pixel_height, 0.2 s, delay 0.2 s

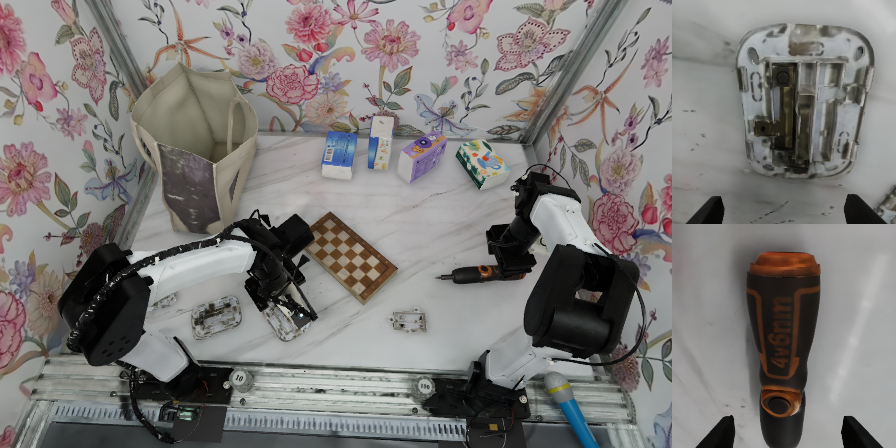R 375 777 410, 0 100 2, 11 1 -99, 62. L -123 801 342, 3 100 3, -80 5 -60, 68. Camera 859, 0 83 55, 100 0 0

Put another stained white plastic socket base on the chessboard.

R498263083500500500501 L278298053496503505501
